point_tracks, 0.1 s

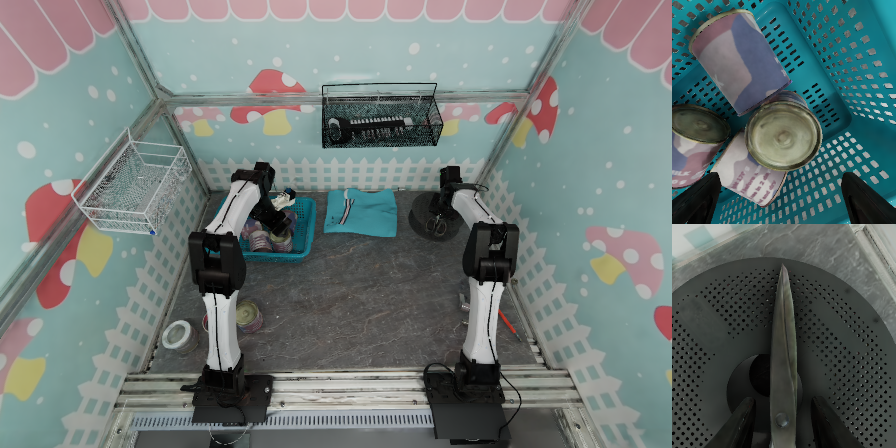R 397 -47 1058, 22 19 96, 89 37 -27, 37. L -204 11 938, 9 51 86, 78 50 -38, 88. Camera 881, 1 -62 -79
0: (447.3, 203.3, 0.943)
1: (434.8, 208.7, 1.066)
2: (449.7, 214.2, 1.050)
10: (263.3, 207.0, 0.836)
11: (286.1, 235.7, 0.918)
12: (263.3, 219.3, 0.959)

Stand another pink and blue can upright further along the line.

0: (447.9, 202.2, 0.931)
1: (435.0, 207.7, 1.054)
2: (450.4, 213.4, 1.039)
10: (266.7, 211.9, 0.859)
11: (288.7, 239.4, 0.941)
12: (266.2, 223.2, 0.982)
